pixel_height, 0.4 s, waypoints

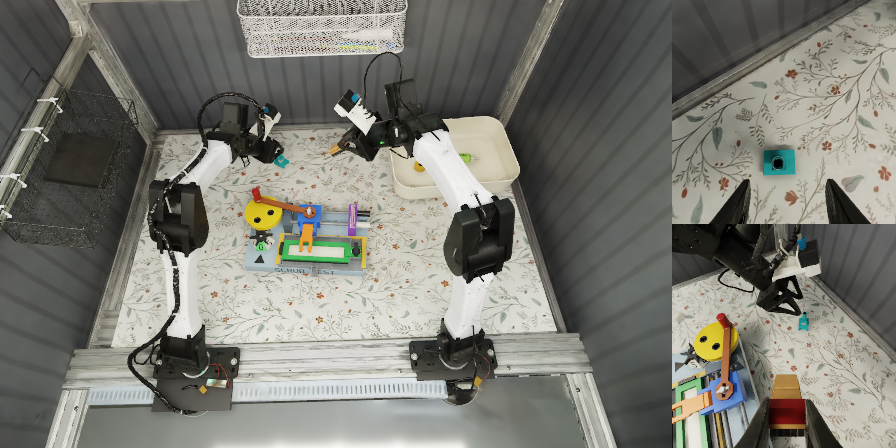R 3 693 634, -76 55 35, 45 4 89, 25. L -205 853 763, 41 71 57, 81 -1 -58, 48. Camera 959, -2 86 50, 100 3 0

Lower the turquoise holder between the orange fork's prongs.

R347142259497501499475 L272146103500498501499
